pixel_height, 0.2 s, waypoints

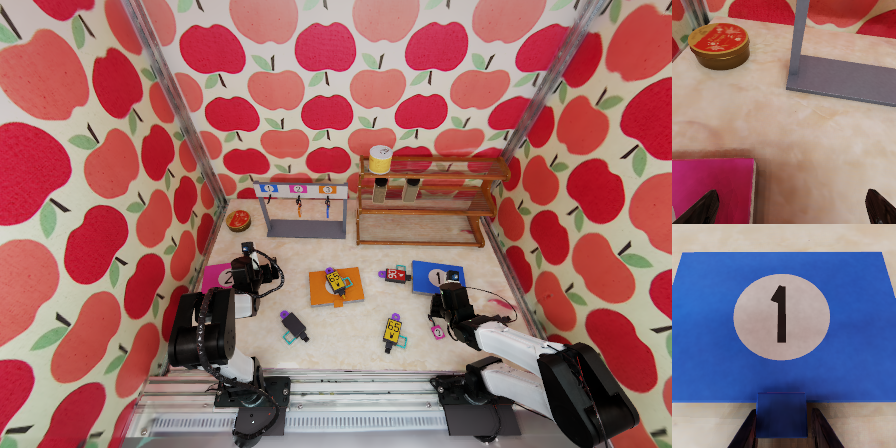R 352 863 395, 12 71 69, 99 -1 -16, 35. L -266 821 509, -5 49 87, 99 -10 11, 95. Camera 889, 0 77 64, 100 0 0

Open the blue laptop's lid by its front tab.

R442299026500500500493
